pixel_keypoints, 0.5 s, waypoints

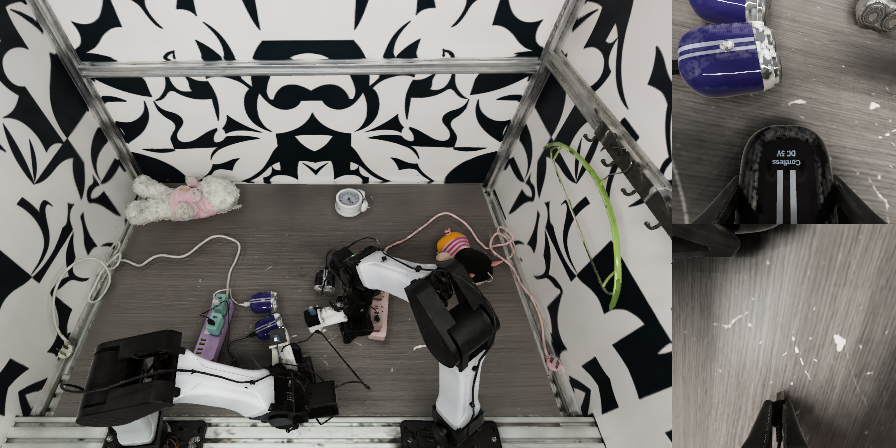R 27 272 895, -19 80 57, -21 -60 77, 9. L -103 325 858, -5 -8 100, 97 -22 3, 57. Camera 891, 0 -63 -78

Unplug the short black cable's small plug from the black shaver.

R522618499512675500511665493 L448753508456706506441711504
